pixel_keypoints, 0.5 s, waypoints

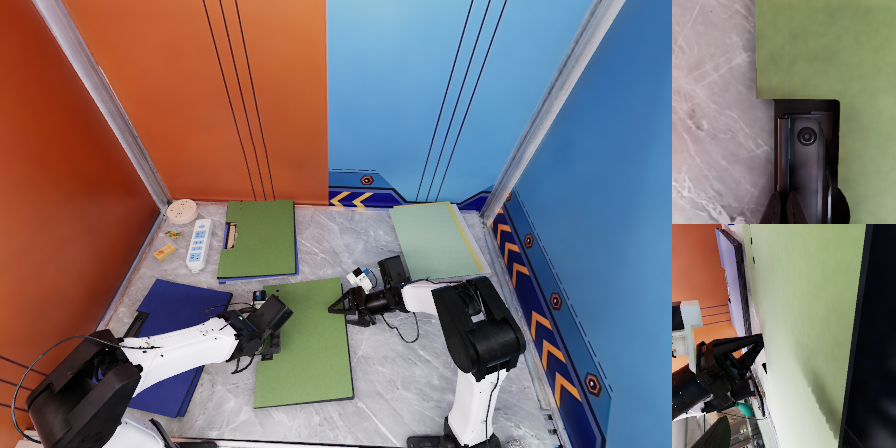R 4 236 825, -92 32 23, 39 62 69, 55. L -189 301 817, -7 34 94, 100 -3 9, 6. Camera 835, 1 -65 -76

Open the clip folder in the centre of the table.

R544610491494616480505636491 L420673500431672500424673500
